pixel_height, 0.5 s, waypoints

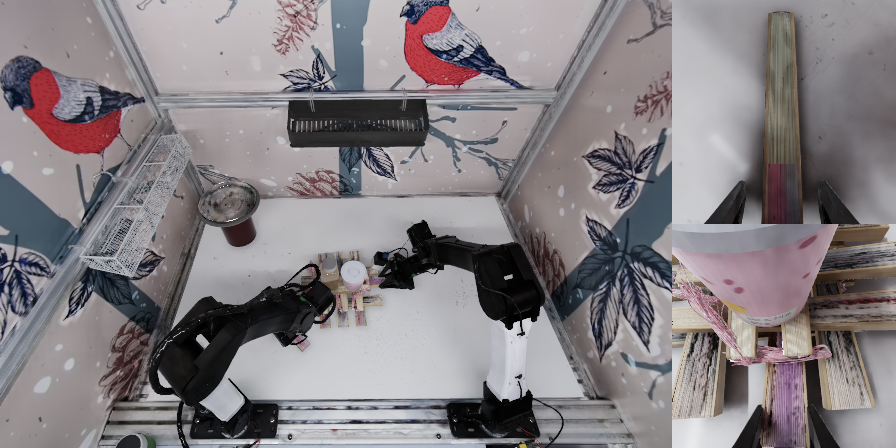R 133 872 485, -70 71 -3, 0 3 100, 31. L -150 877 346, -31 91 29, 71 2 70, 51. Camera 895, -1 77 63, 100 1 0

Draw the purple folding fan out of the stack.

R383281024500500500498 L301321066519521506501
